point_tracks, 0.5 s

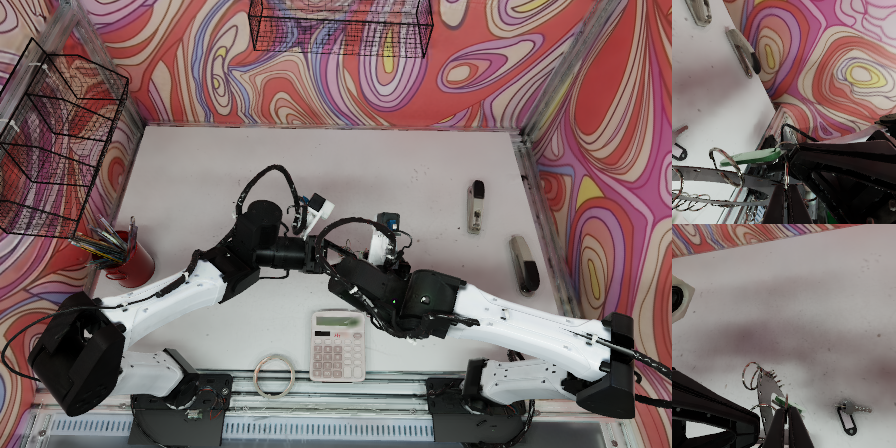R 59 61 768, -14 -37 92, 98 10 19, 2. L 25 66 778, 97 10 21, 22 -12 -97, 2. Camera 932, 1 -50 -87
0: (383.6, 289.6, 0.658)
1: (362.1, 256.1, 0.766)
2: (373.5, 257.0, 0.770)
10: (285.7, 253.1, 0.753)
11: (350.5, 258.5, 0.768)
12: (347.7, 258.9, 0.789)

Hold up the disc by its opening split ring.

0: (383.6, 289.6, 0.658)
1: (362.6, 256.1, 0.767)
2: (373.0, 257.0, 0.770)
10: (285.8, 253.1, 0.753)
11: (350.5, 258.6, 0.769)
12: (347.8, 258.9, 0.788)
